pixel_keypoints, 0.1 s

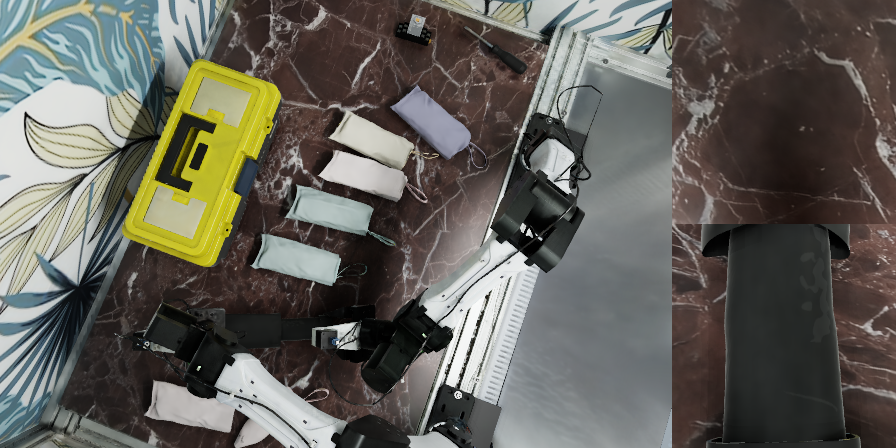R -11 211 865, -76 5 64, 0 -100 9, 52. L -262 211 830, -39 12 91, -2 -99 13, 55. Camera 909, 0 -11 -99

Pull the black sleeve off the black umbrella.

R554668484504672487503647484 L362674516359649512359675518
